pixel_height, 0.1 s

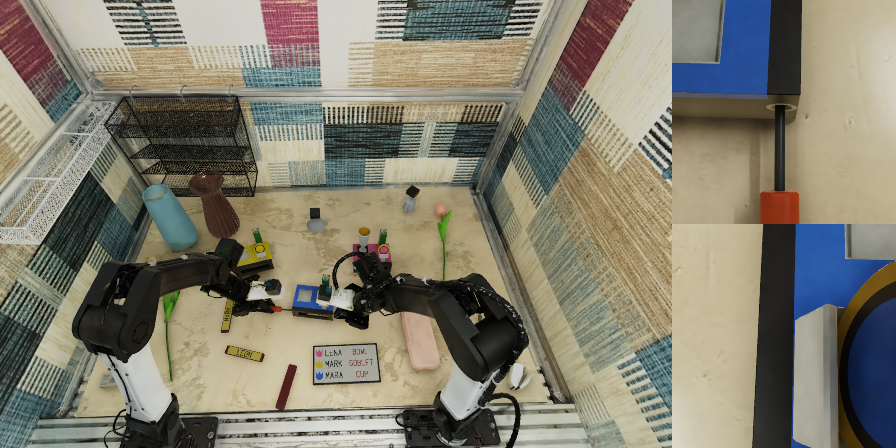R -2 858 379, -61 79 7, 12 0 99, 3. L -187 860 401, 63 78 -6, -10 0 -99, 13. Camera 887, -1 78 62, 100 1 0

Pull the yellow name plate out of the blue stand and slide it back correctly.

R338315029500500500497 L265308028500502499487
